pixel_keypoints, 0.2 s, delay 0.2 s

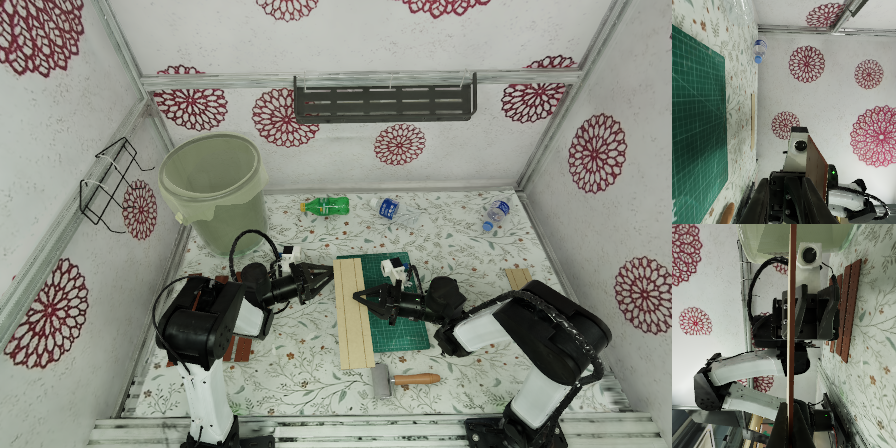R 53 166 784, -98 -13 14, 2 64 77, 2. L -18 122 857, 93 -29 23, -2 -66 -75, 23. Camera 878, -2 -64 -77

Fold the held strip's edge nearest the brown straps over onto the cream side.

R576622500523606504523611497 L447591480494560483495572478
